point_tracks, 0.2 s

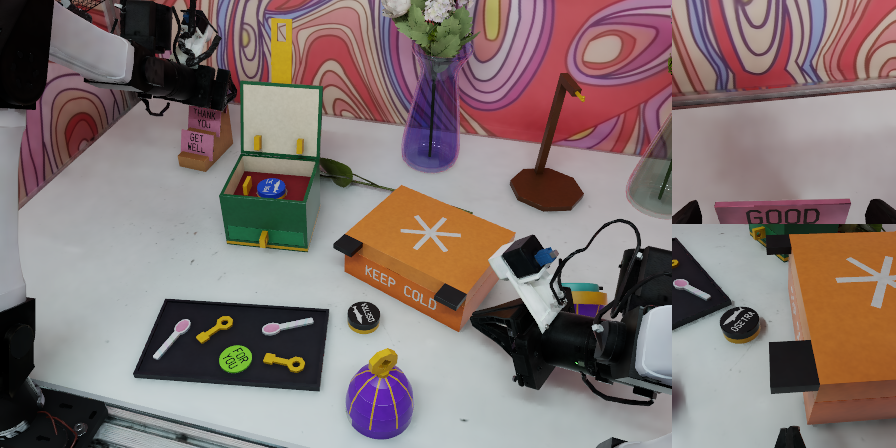R 169 113 656, -68 -7 73, 66 -48 57, 0. L -223 -239 998, 30 -11 95, 94 22 -27, 81. Camera 566, 0 -77 -64
0: (585.3, 344.7, 0.568)
1: (477.2, 326.2, 0.650)
2: (486.1, 316.2, 0.661)
10: (170.7, 79.8, 0.884)
11: (235.4, 93.5, 0.984)
12: (185.1, 84.4, 1.012)

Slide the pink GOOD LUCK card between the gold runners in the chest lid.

0: (585.4, 344.8, 0.568)
1: (477.2, 326.3, 0.650)
2: (486.1, 316.3, 0.661)
10: (169.9, 80.3, 0.885)
11: (234.6, 94.0, 0.985)
12: (183.8, 85.0, 1.012)
